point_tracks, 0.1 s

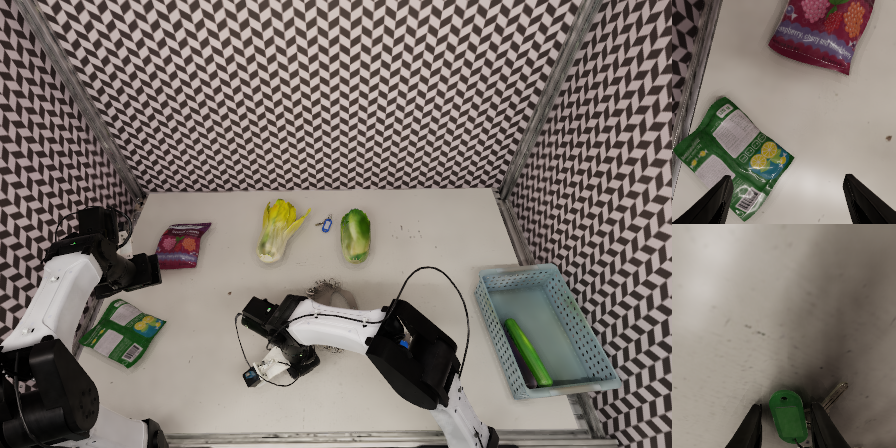R -85 312 869, -1 59 81, -54 -68 49, 33. L -443 129 857, -10 33 94, 95 -25 19, 82. Camera 883, -1 -64 -77
0: (294.1, 343.9, 0.772)
1: (304.3, 371.8, 0.856)
2: (292.8, 351.7, 0.882)
10: (114.6, 270.0, 0.744)
11: (161.6, 275.6, 0.867)
12: (114.0, 288.1, 0.847)

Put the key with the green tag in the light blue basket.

0: (292.8, 343.3, 0.774)
1: (301.9, 370.1, 0.861)
2: (290.3, 349.4, 0.886)
10: (114.6, 270.1, 0.744)
11: (161.7, 275.7, 0.867)
12: (113.9, 288.2, 0.847)
